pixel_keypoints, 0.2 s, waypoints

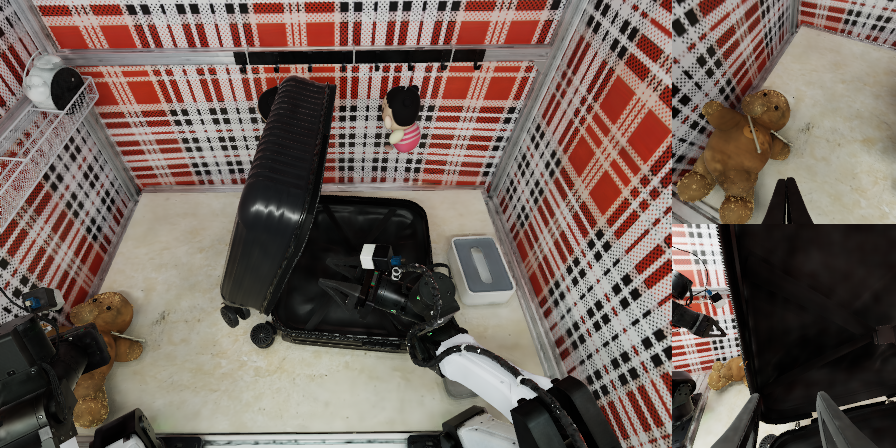R -11 89 685, -94 -33 7, 30 -71 64, 44. L -437 192 656, -33 -15 93, 91 -33 27, 0. Camera 885, -1 -64 -77

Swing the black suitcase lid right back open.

R549615488480604465492555470 L225718500255662500243669500
